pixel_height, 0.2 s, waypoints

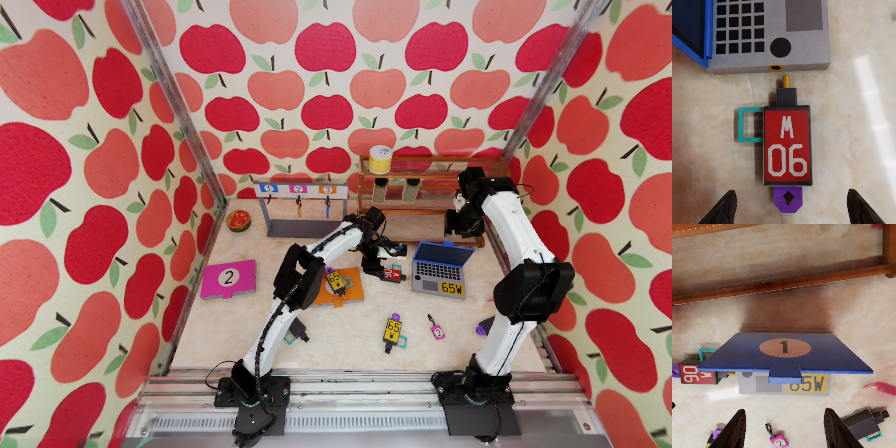R 372 680 526, 3 98 20, 99 0 -16, 52. L 161 824 498, 50 86 -9, -20 1 -98, 71. Camera 889, 0 77 64, 100 0 0

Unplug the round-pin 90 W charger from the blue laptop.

R455234209500500500501 L384271032498499503499
